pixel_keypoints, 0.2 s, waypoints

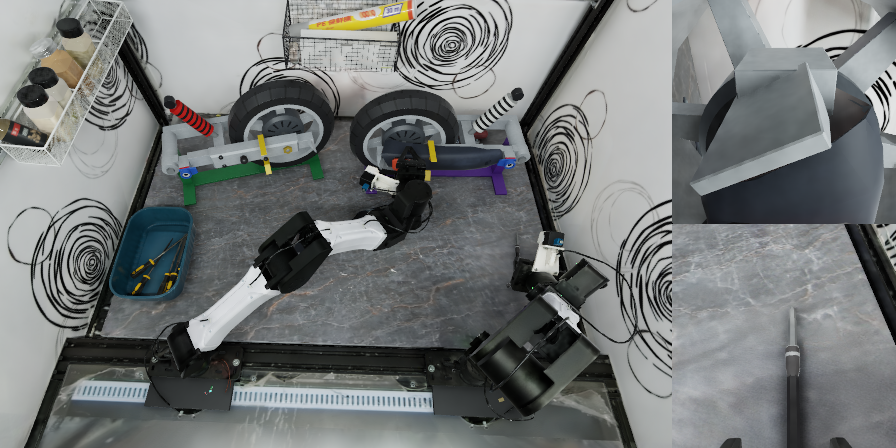R 456 94 892, 13 -37 92, 98 18 -7, 37. L 179 -164 940, 7 -86 51, 1 -51 -86, 57. Camera 886, 0 -49 -87

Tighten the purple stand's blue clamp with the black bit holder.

R703589541676548535697554535 L572462500572396519569411482
